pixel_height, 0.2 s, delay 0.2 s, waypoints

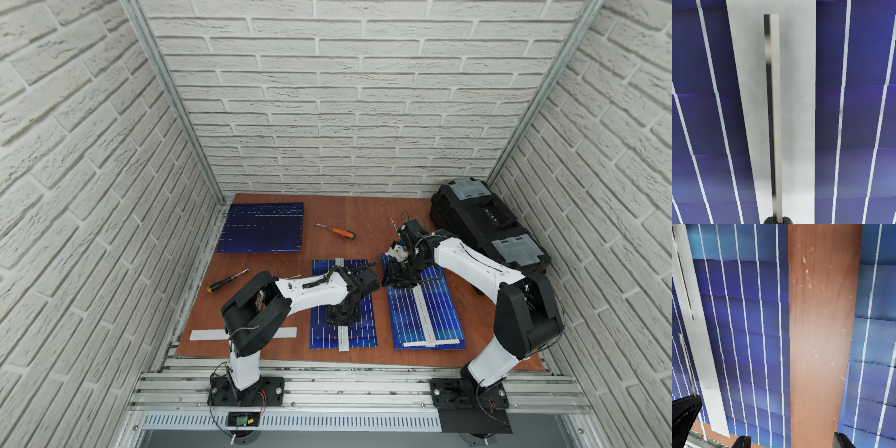R 173 772 397, -41 91 -3, 91 41 2, 39. L 22 843 304, -2 100 -2, 100 2 -1, 3. Camera 878, 0 77 64, 100 0 0

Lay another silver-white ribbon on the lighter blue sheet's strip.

R390284107499500500501 L343324019501495499497
